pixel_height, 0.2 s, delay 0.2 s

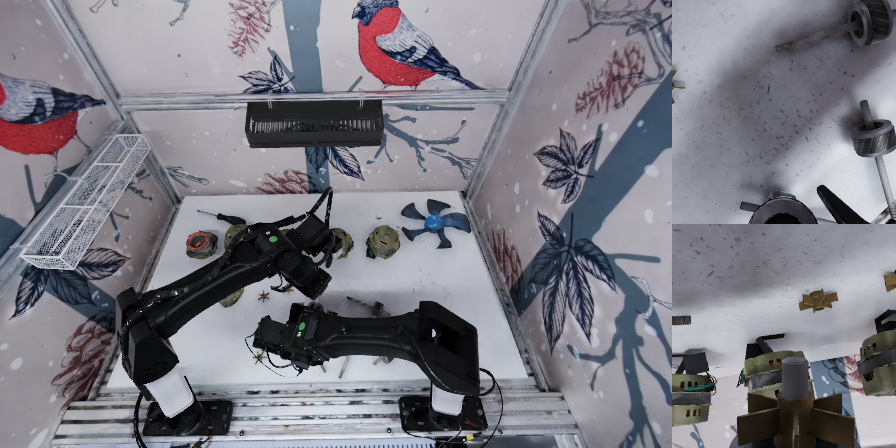R -61 745 336, 6 64 77, -97 -13 19, 64. L -51 679 362, 27 95 15, 74 -11 -66, 8. Camera 880, -1 77 64, 100 1 0

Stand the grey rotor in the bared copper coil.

R313319161499499499501 L308275201506491498492
